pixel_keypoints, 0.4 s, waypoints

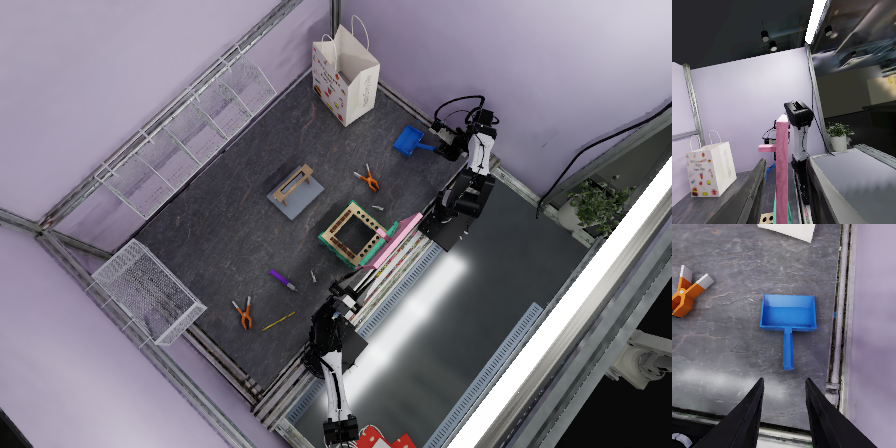R 364 -274 1525, -47 -8 88, 55 -80 23, 41. L 79 140 1155, 66 -71 -23, 73 68 2, 38. Camera 1498, 0 -27 -96

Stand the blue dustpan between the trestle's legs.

R623380511595393512603377510 L500622499538590499520565499
